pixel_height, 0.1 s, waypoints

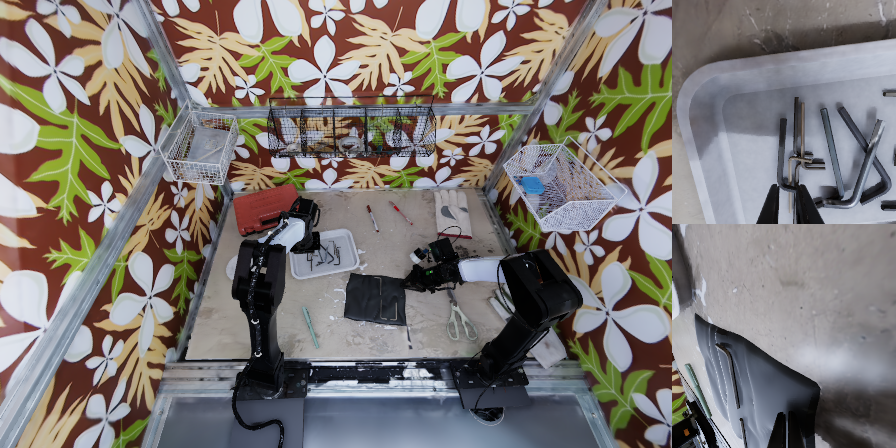R 216 875 405, -68 73 8, 72 69 -9, 0. L -117 839 529, -1 97 24, 100 -1 7, 12. Camera 892, -1 79 61, 100 2 0

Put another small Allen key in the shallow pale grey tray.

R405288003498501491500 L347254083504511495504
